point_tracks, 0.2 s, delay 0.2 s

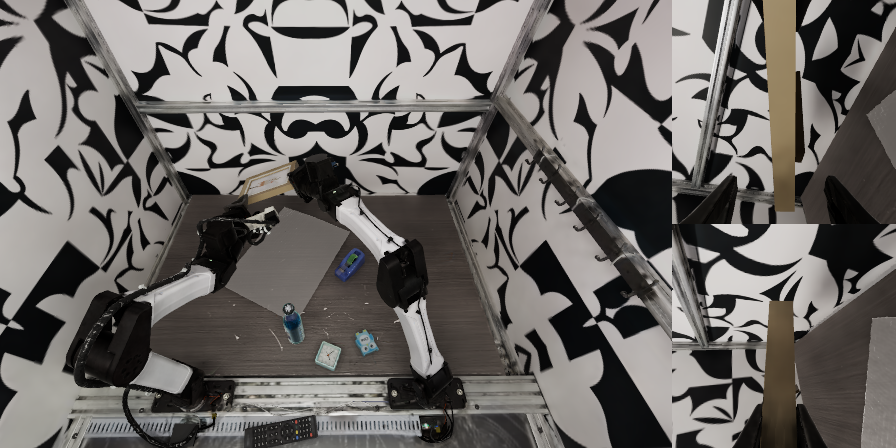R -135 -144 886, -61 -32 72, 36 70 62, 20. L -256 -52 851, 11 -71 70, 32 69 65, 62. Camera 887, 1 -63 -77
0: (313.9, 186.6, 0.799)
1: (289.6, 172.7, 0.874)
2: (295.5, 183.0, 0.899)
10: (236.2, 236.0, 0.767)
11: (257.4, 216.2, 0.878)
12: (243.2, 196.2, 0.824)

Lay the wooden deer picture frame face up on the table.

0: (313.8, 186.6, 0.799)
1: (291.0, 175.4, 0.880)
2: (294.0, 180.5, 0.892)
10: (234.8, 235.4, 0.765)
11: (256.3, 215.8, 0.875)
12: (242.0, 195.8, 0.823)
